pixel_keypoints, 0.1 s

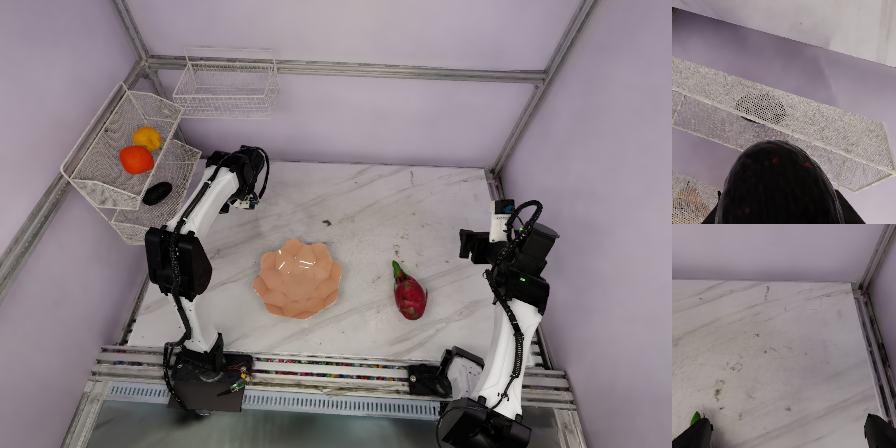R 349 22 836, -3 -42 91, 100 -1 2, 88. L -360 -73 942, -77 12 63, -7 96 -28, 49. Camera 975, 1 -56 -83

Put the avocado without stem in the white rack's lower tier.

R668552500621514500668513500 L373446497343476485351447494
